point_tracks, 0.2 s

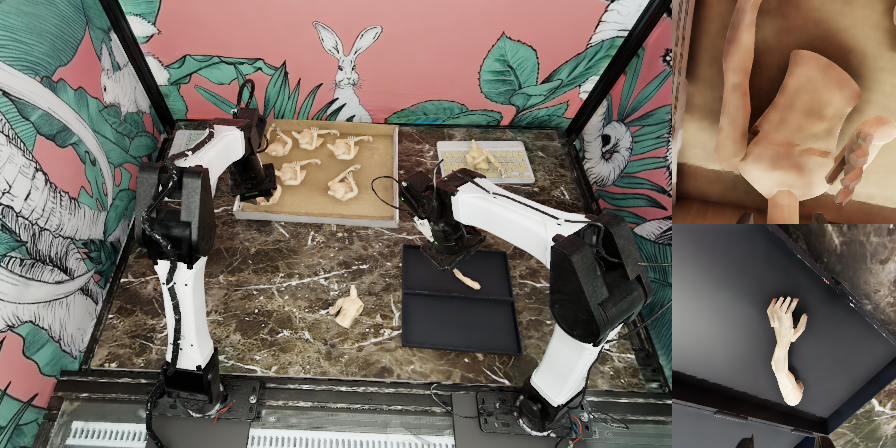R 248 75 833, 35 47 81, 77 -64 4, 27. L -181 -61 964, 5 45 89, 98 -20 4, 28. Camera 831, -1 -54 -84
0: (448.6, 234.1, 0.735)
1: (447.0, 267.5, 0.832)
2: (464.1, 253.0, 0.834)
10: (248.7, 170.5, 0.857)
11: (270.7, 196.8, 0.965)
12: (251.1, 200.6, 0.963)

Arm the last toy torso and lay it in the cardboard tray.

0: (448.6, 234.1, 0.735)
1: (446.9, 267.6, 0.832)
2: (464.1, 252.9, 0.834)
10: (245.8, 153.9, 0.798)
11: (271.1, 181.9, 0.908)
12: (250.5, 185.8, 0.908)
